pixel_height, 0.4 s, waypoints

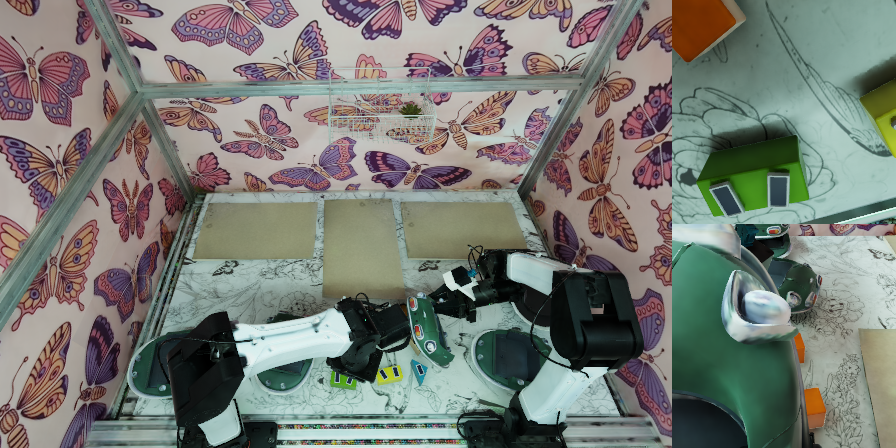R 204 746 368, -96 26 -9, -9 2 100, 25. L 25 801 240, 1 100 2, 93 0 -37, 24. Camera 883, -1 77 63, 100 2 0

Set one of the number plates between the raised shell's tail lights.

R430305136501500499475 L349373082499498507501
